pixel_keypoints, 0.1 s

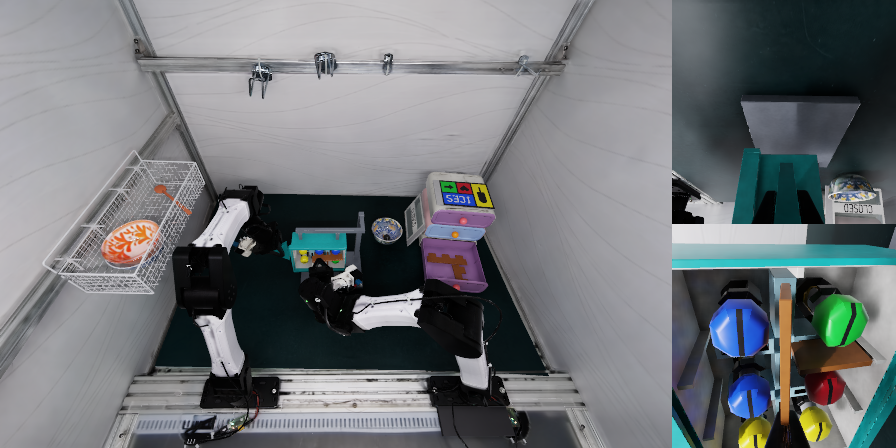R -51 116 825, -14 -60 79, 1 79 61, 3. L -177 89 864, 41 60 69, -1 -75 66, 10. Camera 865, 1 -64 -76

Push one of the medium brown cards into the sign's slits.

R490601504487552507488556500 L422509500446538496444546504
